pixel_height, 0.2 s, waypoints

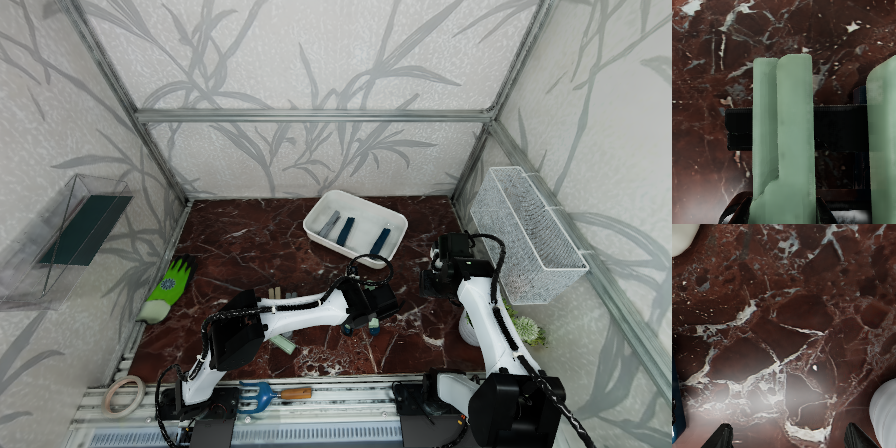R 282 736 364, 2 95 33, 100 0 -8, 57. L 49 809 341, -3 88 48, 100 2 3, 31. Camera 891, 1 78 63, 100 -1 0

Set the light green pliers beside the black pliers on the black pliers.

R433288155500500500501 L350306082500500500469
